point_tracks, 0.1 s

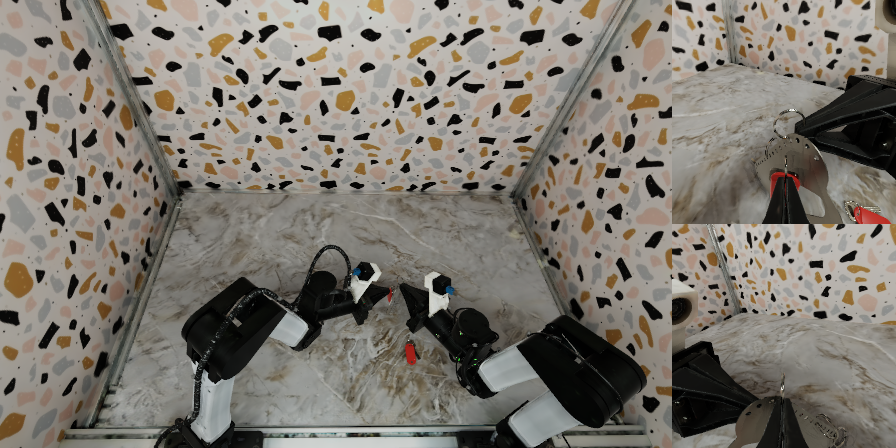R 162 152 844, -59 -60 54, 80 -31 52, 2. L 117 163 860, 92 -16 35, 36 64 -68, 2. Camera 875, 2 -64 -77
0: (443.3, 327.3, 0.779)
1: (401.7, 290.7, 0.839)
2: (408.1, 287.0, 0.850)
10: (338.6, 303.5, 0.818)
11: (386.8, 295.4, 0.852)
12: (382.7, 288.4, 0.867)

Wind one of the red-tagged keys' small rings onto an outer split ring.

0: (443.2, 327.2, 0.779)
1: (401.8, 290.5, 0.839)
2: (407.9, 286.9, 0.850)
10: (340.6, 300.0, 0.810)
11: (389.4, 291.7, 0.843)
12: (385.6, 285.2, 0.857)
